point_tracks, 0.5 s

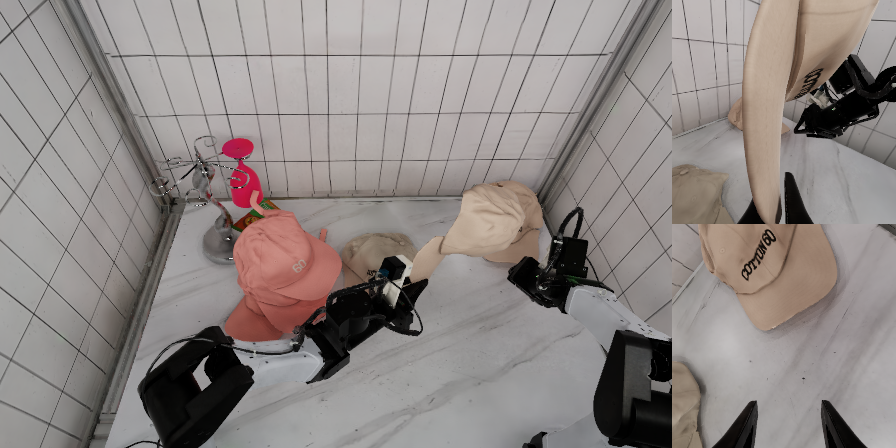R 440 128 934, 2 2 100, 78 63 -3, 46. L 165 115 770, 81 -44 38, 58 52 -63, 7. Camera 903, 0 -64 -77
0: (547.4, 284.6, 0.814)
1: (510.5, 269.1, 0.935)
2: (532.4, 286.6, 0.933)
10: (372.6, 315.2, 0.724)
11: (425.2, 287.1, 0.762)
12: (415.5, 278.8, 0.778)

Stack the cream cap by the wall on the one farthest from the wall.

0: (526.5, 290.4, 0.854)
1: (526.2, 256.9, 0.950)
2: (522.4, 282.2, 0.970)
10: (377.1, 328.9, 0.736)
11: (427.7, 297.5, 0.771)
12: (423.2, 299.1, 0.789)
